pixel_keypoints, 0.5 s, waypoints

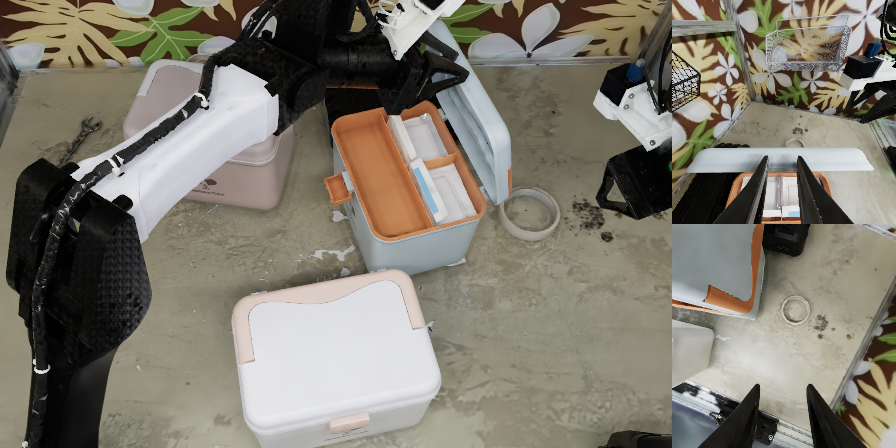R 315 -35 677, -16 23 96, 90 -35 24, 49. L 132 -179 701, 91 -5 41, 28 81 -52, 30. Camera 789, 0 -54 -84

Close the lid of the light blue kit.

R860397499762469500807438498 L501270499603300502589260498
